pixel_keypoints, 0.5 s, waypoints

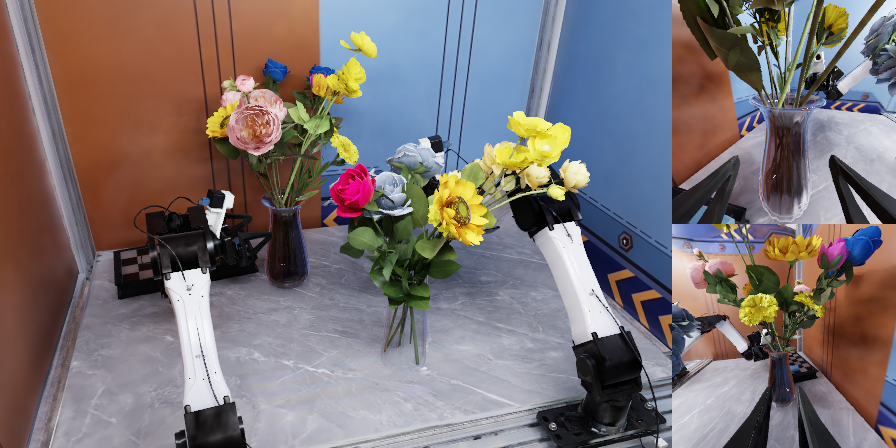R 122 -95 1203, -98 -15 -14, -6 -43 90, 27. L -172 9 1173, 83 -34 44, 55 39 -74, 95. Camera 721, 0 -88 -48

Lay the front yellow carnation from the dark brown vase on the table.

R599447503550437504547428499 L368535500432523500409491500
